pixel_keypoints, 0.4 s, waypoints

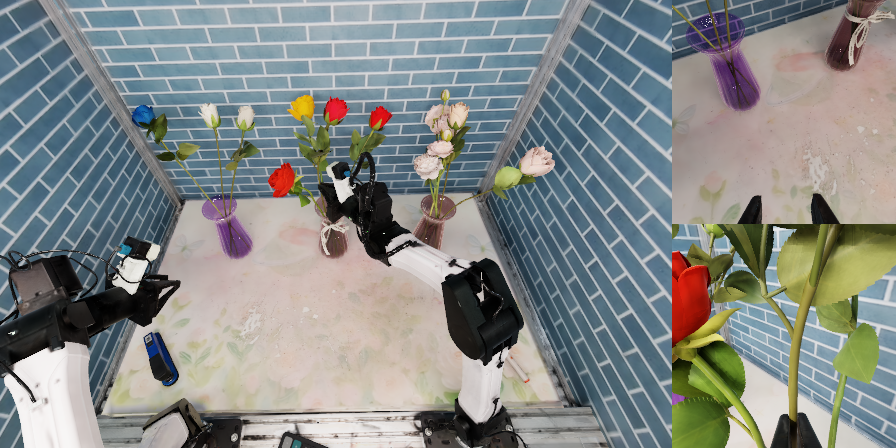R -34 -95 792, -69 -53 50, 72 -55 42, 4. L -342 120 614, 35 -17 92, 91 32 -28, 29. Camera 846, -2 -63 -78

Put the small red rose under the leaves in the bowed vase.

R519486524485454525490450520 L272626500341594501326582498
